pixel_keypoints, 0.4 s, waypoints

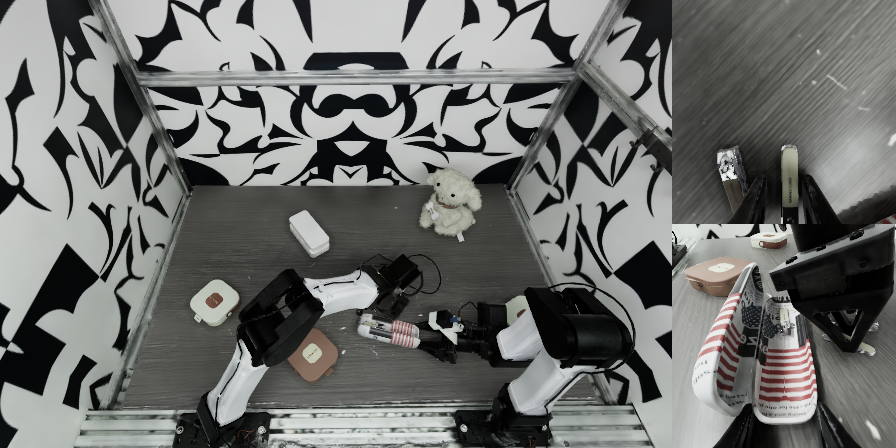R 213 286 886, -91 3 42, 25 -75 61, 43. L 148 216 943, 27 34 90, 73 53 -43, 23. Camera 885, 1 -63 -78

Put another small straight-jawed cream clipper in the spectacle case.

R632673500582672515583660485 L547608500557621506551614495
